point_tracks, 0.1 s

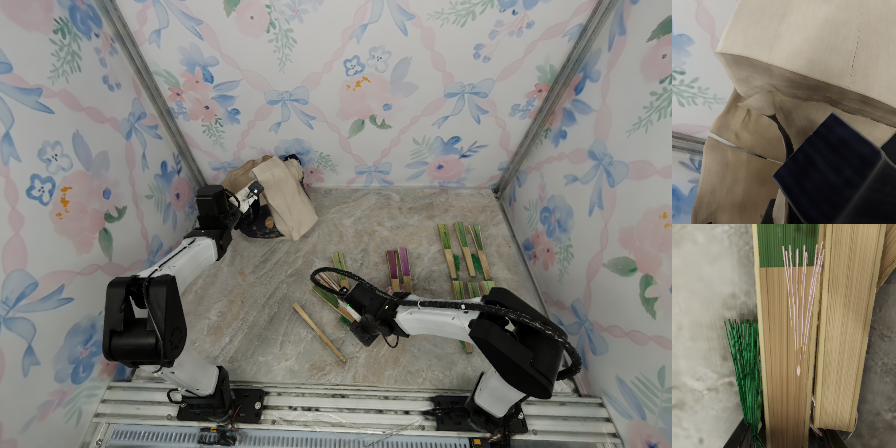R 74 288 836, -21 41 89, 70 -57 43, 35. L -288 -75 880, -2 -48 88, 63 67 39, 6. Camera 850, -3 -62 -78
0: (376.4, 321.3, 0.729)
1: (355.8, 333.7, 0.824)
2: (368.8, 319.5, 0.847)
10: (226.2, 217.3, 0.775)
11: (241.8, 201.7, 0.885)
12: (235.0, 195.4, 0.875)

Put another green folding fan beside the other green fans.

0: (376.4, 321.3, 0.729)
1: (356.0, 333.5, 0.824)
2: (368.6, 319.5, 0.847)
10: (226.2, 217.3, 0.775)
11: (241.1, 200.9, 0.884)
12: (235.9, 196.2, 0.876)
